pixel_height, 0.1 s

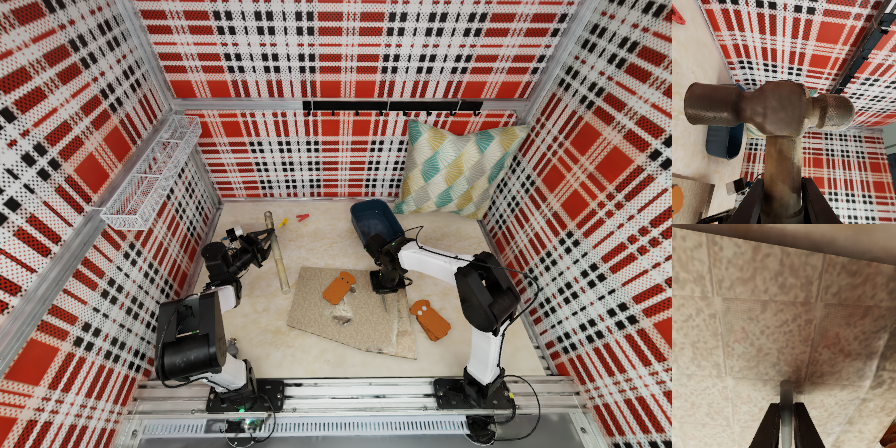R 165 846 418, -3 100 1, 99 3 10, 8. L -190 665 514, 63 4 78, -2 -100 6, 22. Camera 884, 1 76 64, 100 -1 0

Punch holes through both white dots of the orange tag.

R384295027496501495492 L272235219500500500478
